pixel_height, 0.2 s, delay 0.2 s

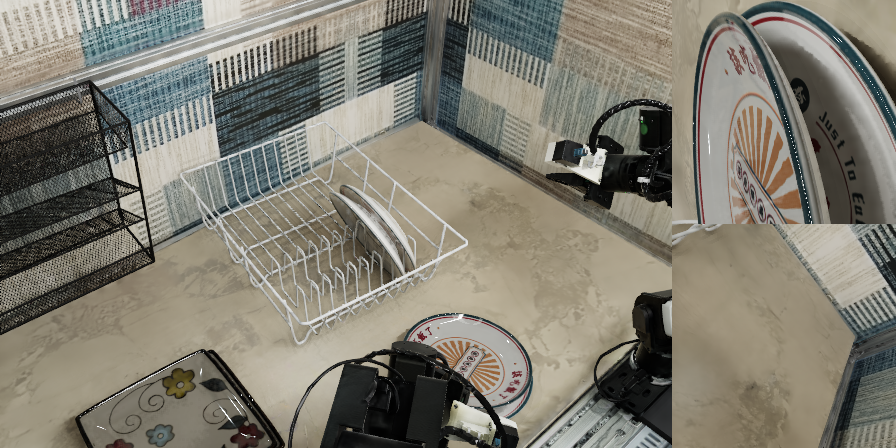R 361 680 909, -65 41 63, 25 -68 69, 22. L 183 854 599, 56 53 63, -23 84 -50, 28. Camera 910, 0 66 75, 100 -1 0

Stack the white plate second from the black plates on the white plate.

R557170230500500500501 L457405058467500510500
